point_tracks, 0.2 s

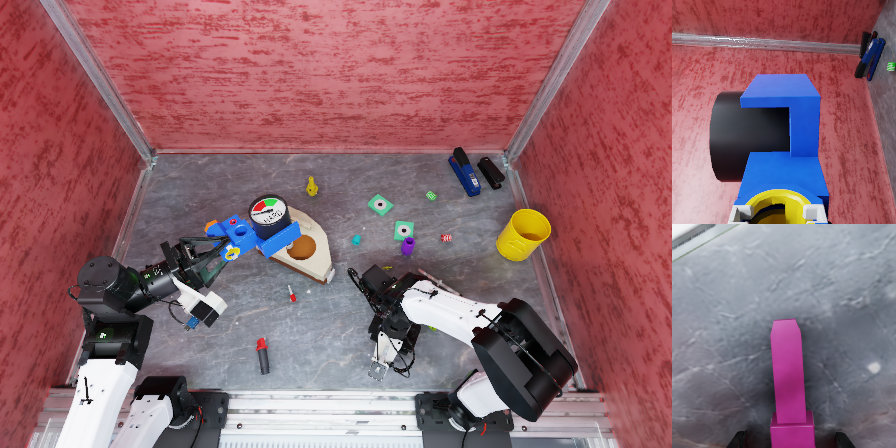R 124 283 887, -5 65 76, -90 -36 25, 36. L -195 42 670, 85 -45 27, 5 57 82, 36. Camera 924, -1 -52 -85
0: (397.9, 321.4, 0.796)
1: (400.5, 350.3, 0.880)
2: (378.2, 340.0, 0.894)
10: (159.1, 281.6, 0.639)
11: (229.8, 255.9, 0.693)
12: (220.7, 239.5, 0.647)

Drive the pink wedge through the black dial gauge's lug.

0: (397.2, 321.2, 0.797)
1: (399.7, 349.8, 0.881)
2: (377.9, 339.6, 0.895)
10: (159.1, 281.6, 0.639)
11: (227.0, 250.9, 0.679)
12: (223.7, 245.0, 0.662)
